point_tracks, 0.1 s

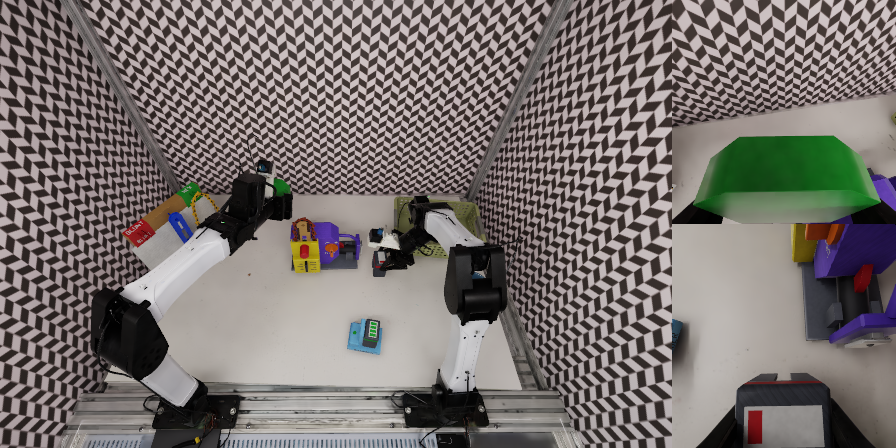R 142 110 912, -60 53 60, -1 -76 65, 54. L -168 -78 833, 16 -39 90, 98 14 -11, 80. Camera 878, 0 -63 -78
0: (412.5, 240.4, 0.840)
1: (384.3, 270.6, 0.888)
2: (381.5, 250.2, 0.937)
10: (258.3, 211.4, 0.725)
11: (292.8, 198.3, 0.828)
12: (258.2, 193.7, 0.839)

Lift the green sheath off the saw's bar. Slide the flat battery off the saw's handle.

0: (417.2, 247.9, 0.839)
1: (387.6, 275.0, 0.892)
2: (385.2, 257.1, 0.931)
10: (246.9, 212.3, 0.738)
11: (285.3, 199.0, 0.831)
12: (256.8, 191.9, 0.850)
